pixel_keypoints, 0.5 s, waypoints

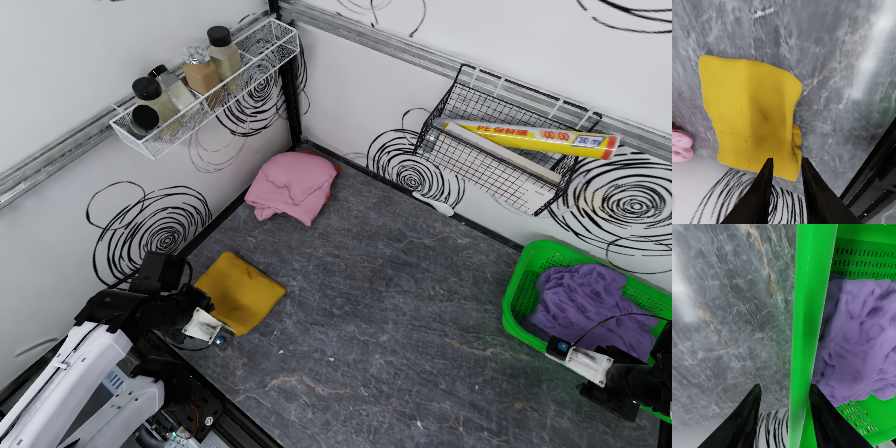R 492 300 606, 10 38 92, 56 -79 26, 51. L -289 199 691, 14 30 95, -48 85 -20, 32. Camera 766, 0 -53 -85

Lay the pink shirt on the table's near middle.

R851803247756744344799689283 L352556458390556488397505440
